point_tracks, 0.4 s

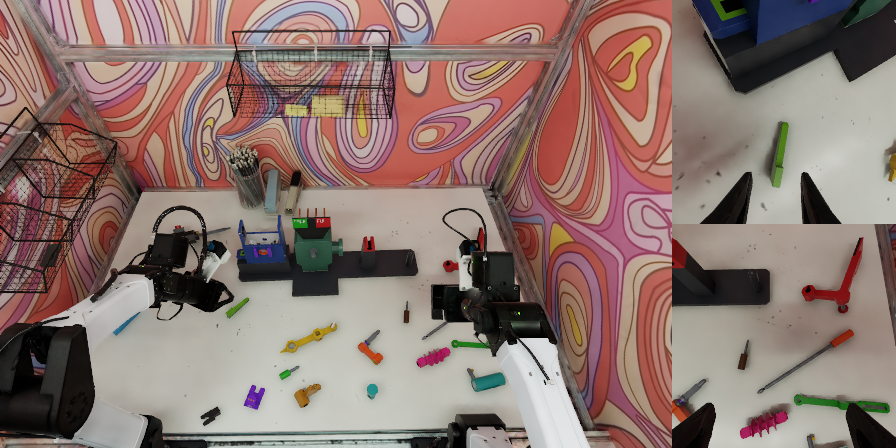R 251 150 783, 1 4 100, 100 -1 -1, 92. L -268 169 910, 42 27 86, 85 21 -48, 35. Camera 880, 0 -64 -77
0: (480.8, 307.6, 0.663)
1: (431.4, 297.5, 0.783)
2: (486.6, 297.1, 0.783)
10: (184.4, 288.8, 0.806)
11: (231.3, 298.8, 0.897)
12: (214.9, 291.9, 0.923)

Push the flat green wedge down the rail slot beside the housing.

0: (480.9, 307.5, 0.663)
1: (431.4, 297.6, 0.783)
2: (486.6, 297.1, 0.783)
10: (179.7, 308.2, 0.787)
11: (223.2, 318.9, 0.884)
12: (208.2, 304.6, 0.907)
